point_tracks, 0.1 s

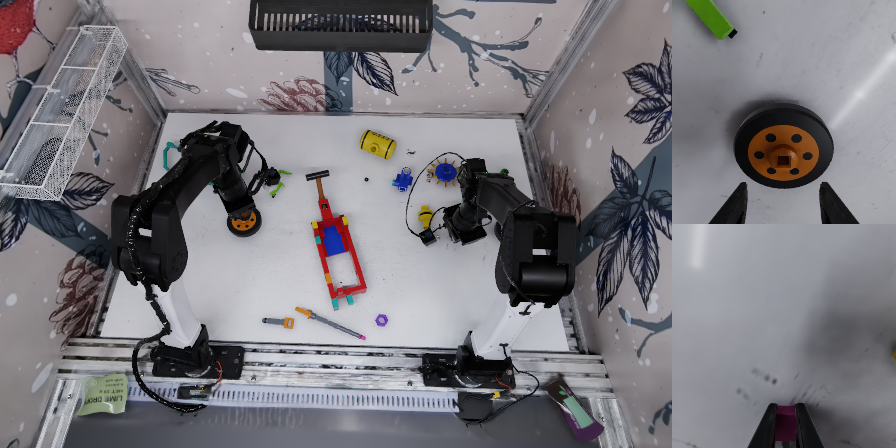R 311 35 982, 2 46 89, -35 -83 43, 14. L -238 -37 956, 1 45 90, 49 78 -39, 46. Camera 908, -1 -45 -89
0: (469.2, 215.3, 0.875)
1: (458.7, 243.0, 0.975)
2: (452.3, 231.9, 0.989)
10: (229.7, 183.8, 0.849)
11: (247.1, 219.5, 0.943)
12: (237.0, 199.6, 0.969)

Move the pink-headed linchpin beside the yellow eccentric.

0: (469.4, 215.2, 0.874)
1: (460.5, 246.4, 0.969)
2: (450.0, 228.4, 0.993)
10: (229.7, 183.9, 0.849)
11: (247.2, 219.6, 0.943)
12: (237.0, 199.6, 0.969)
